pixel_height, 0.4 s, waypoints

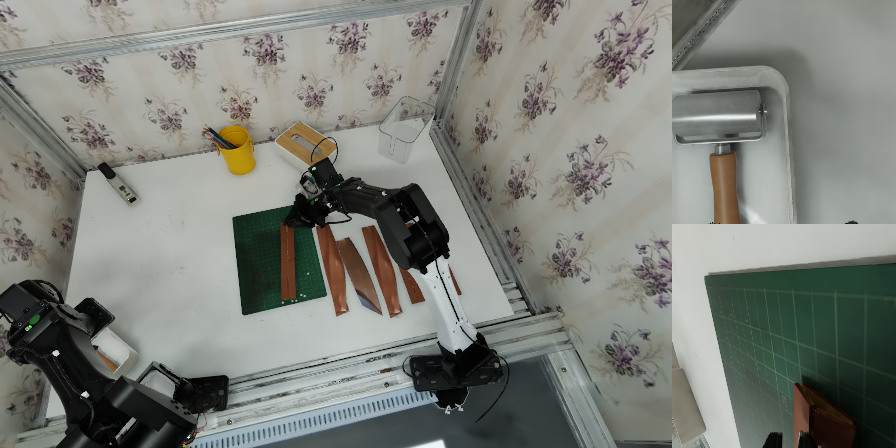R -141 846 499, -79 61 -7, 61 79 4, 6. L -535 762 194, -37 90 25, 60 2 80, 52. Camera 877, -1 86 51, 100 1 0

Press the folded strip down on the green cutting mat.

R289223030500500500499 L076357109506492506492
